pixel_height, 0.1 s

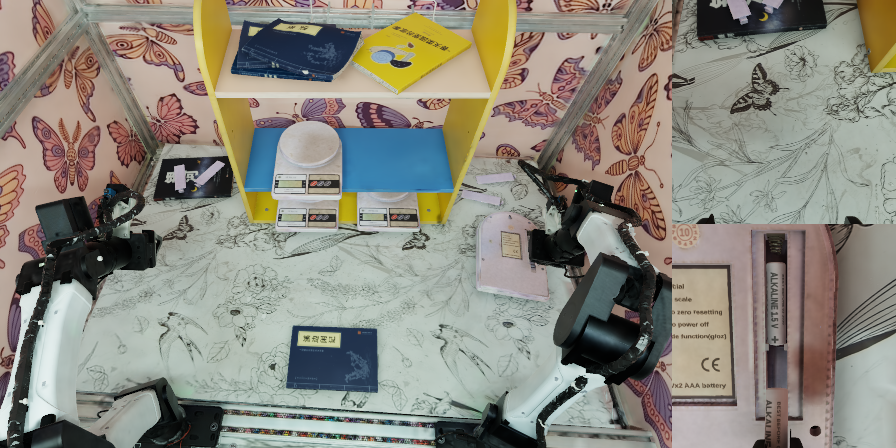R 451 775 443, 6 96 28, 98 0 -20, 10. L -378 648 410, 4 72 69, 100 0 -5, 60. Camera 848, 0 82 57, 100 1 0

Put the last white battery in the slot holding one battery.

R539257074501499500490 L143241200500500500501
